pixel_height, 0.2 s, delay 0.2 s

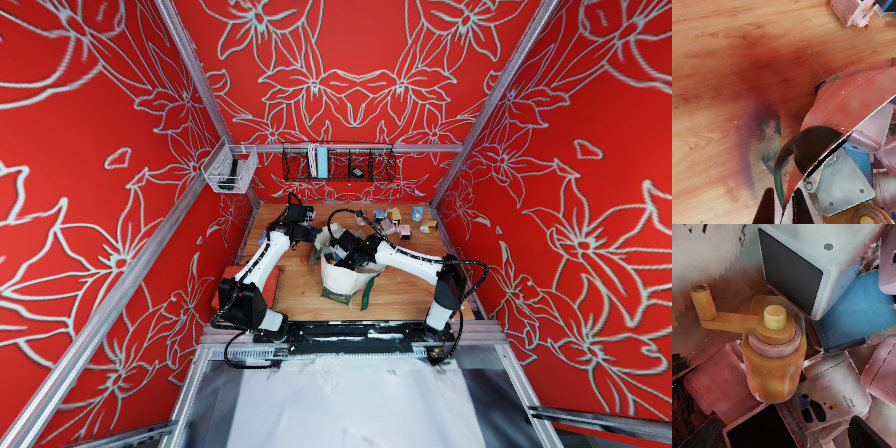R 37 751 378, -33 93 16, 70 12 71, 76. L -103 681 502, 29 81 51, 94 -13 -31, 10. Camera 879, 0 77 64, 100 -1 0

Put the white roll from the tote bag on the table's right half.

R340266122507504503499 L312235198500500500490
